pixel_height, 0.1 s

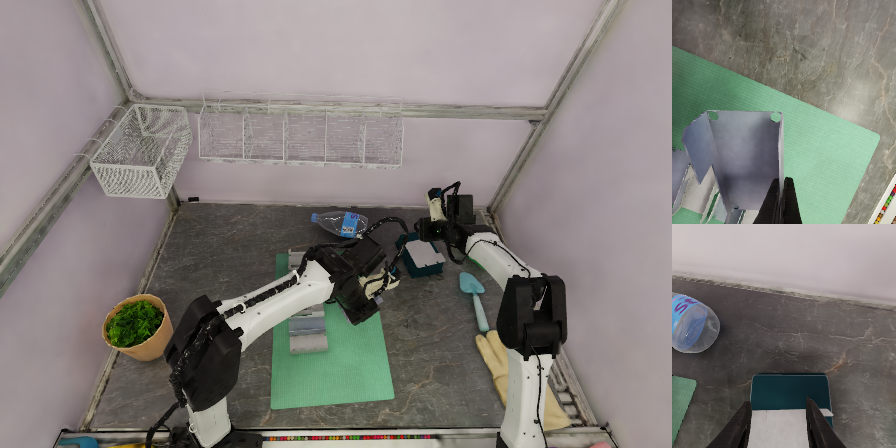R 308 756 674, -26 66 70, 96 10 26, 40. L 105 721 371, 36 92 14, 46 -5 -89, 1. Camera 881, 4 75 66, 100 -6 0

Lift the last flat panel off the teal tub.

R419231082489498485501 L353321161500508510499
